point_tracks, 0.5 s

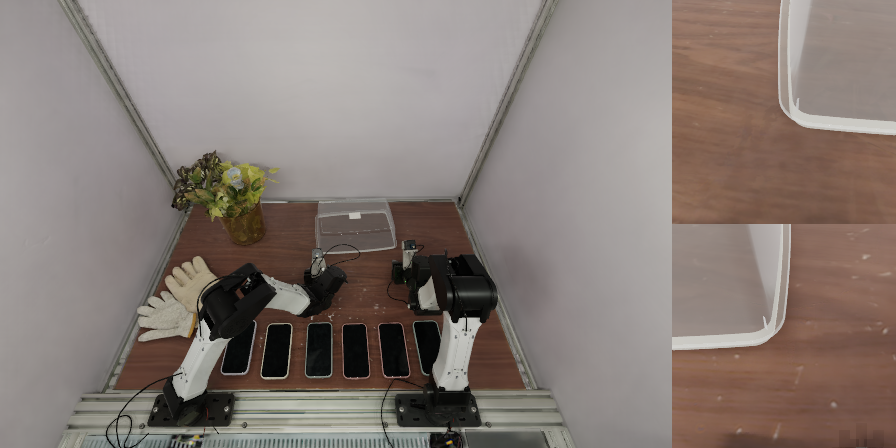R 231 133 1020, -9 -33 94, 100 -7 7, 54. L -55 155 1008, -7 -36 93, 100 -8 5, 53. Camera 871, -2 -66 -75
0: (413.8, 279.6, 0.907)
1: (391.9, 263.0, 1.017)
2: (412.6, 261.3, 1.022)
10: (320.8, 288.4, 0.896)
11: (330.5, 267.9, 1.010)
12: (309.4, 269.8, 1.007)

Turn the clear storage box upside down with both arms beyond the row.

0: (420.2, 283.3, 0.849)
1: (390.4, 265.9, 0.958)
2: (424.3, 262.7, 0.965)
10: (320.0, 293.4, 0.836)
11: (335.9, 270.8, 0.952)
12: (300.6, 273.6, 0.943)
